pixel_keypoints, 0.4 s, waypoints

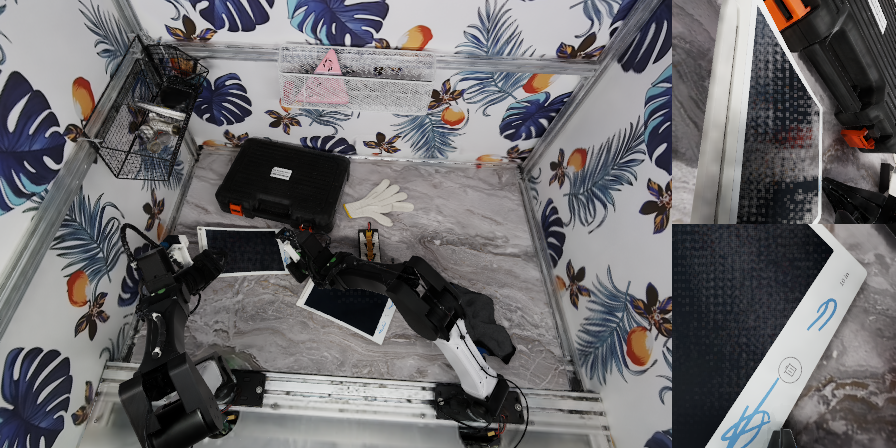R -124 102 1026, -53 -3 85, 66 -64 39, 0. L -303 95 906, 31 -32 89, 68 -58 -45, 54. Camera 944, 1 -52 -85

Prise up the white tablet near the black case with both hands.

R478569512457569512462562512 L351579481389528476378547476
